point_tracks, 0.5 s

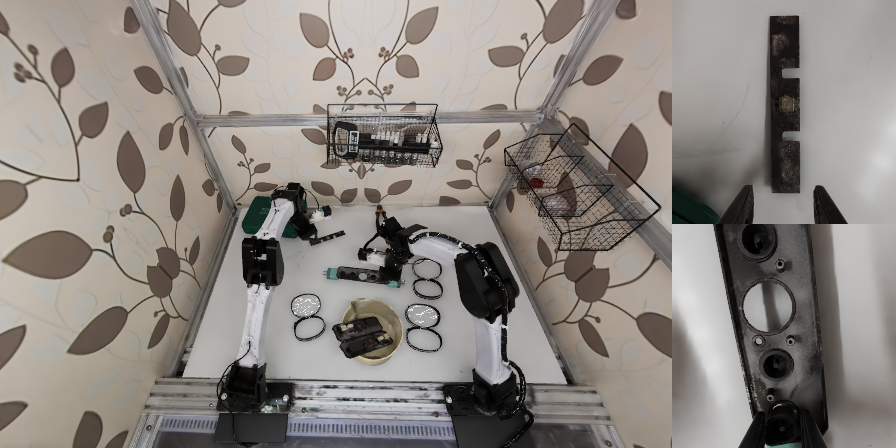R 165 179 959, -20 60 78, 31 -71 63, 20. L -90 42 1081, 37 50 78, 40 68 -62, 37. Camera 887, -4 -66 -75
0: (397.0, 258.4, 0.866)
1: (382.8, 280.8, 0.946)
2: (385.1, 271.2, 0.971)
10: (298.1, 218.9, 0.987)
11: (315.4, 240.1, 1.064)
12: (310.3, 229.7, 1.099)

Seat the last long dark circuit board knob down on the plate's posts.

0: (398.6, 256.7, 0.854)
1: (382.9, 280.5, 0.932)
2: (386.3, 267.2, 0.965)
10: (298.1, 218.9, 0.987)
11: (315.4, 240.1, 1.063)
12: (310.3, 229.7, 1.099)
